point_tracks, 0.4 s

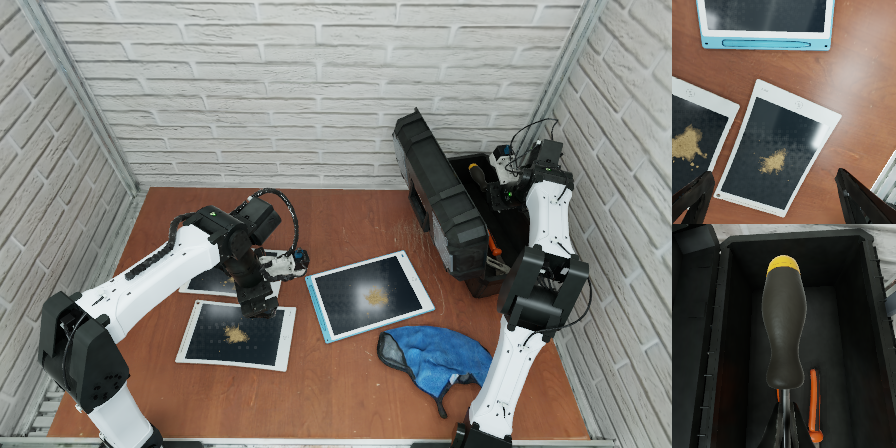R 388 -66 982, -16 2 99, 98 -13 17, 5. L -149 148 816, 17 59 79, 31 73 -61, 89. Camera 885, 1 -63 -77
0: (520.3, 192.8, 0.864)
1: (485.6, 198.1, 0.980)
2: (494.8, 197.0, 0.984)
10: (244.3, 266.2, 0.721)
11: (270.0, 317.9, 0.783)
12: (259.5, 273.8, 0.849)

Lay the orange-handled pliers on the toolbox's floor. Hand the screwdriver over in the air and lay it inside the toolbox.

0: (510.9, 195.7, 0.920)
1: (482.2, 199.9, 1.038)
2: (489.2, 199.0, 1.040)
10: (244.2, 266.3, 0.721)
11: (269.9, 318.1, 0.783)
12: (259.5, 273.7, 0.849)
